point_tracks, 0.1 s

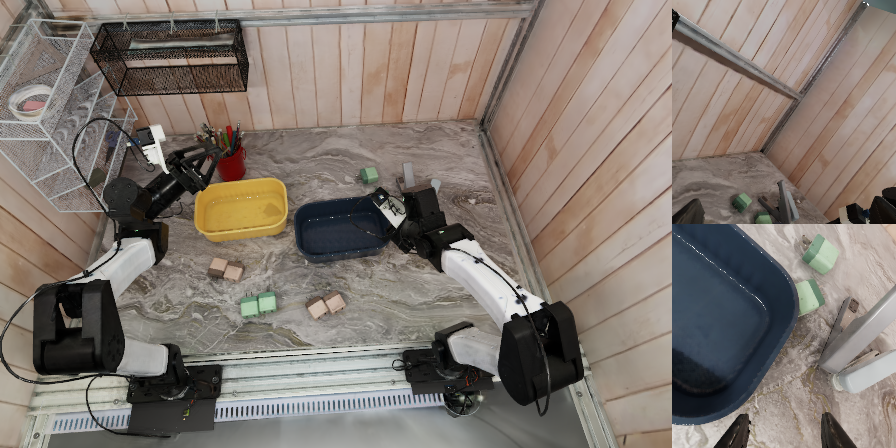R 154 -6 962, -16 -18 97, 68 -73 -2, 42. L -256 -151 820, 70 -69 16, 47 29 -83, 93. Camera 948, -1 -52 -85
0: (417.8, 231.2, 0.846)
1: (391.2, 230.8, 0.963)
2: (409.0, 211.9, 0.962)
10: (165.0, 189.6, 0.800)
11: (216.8, 153.8, 0.773)
12: (204.9, 146.4, 0.867)

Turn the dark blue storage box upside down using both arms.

0: (404.6, 229.7, 0.837)
1: (382.1, 238.3, 0.955)
2: (395.6, 216.3, 0.958)
10: (175.5, 175.2, 0.788)
11: (227.2, 146.8, 0.740)
12: (225.2, 135.6, 0.840)
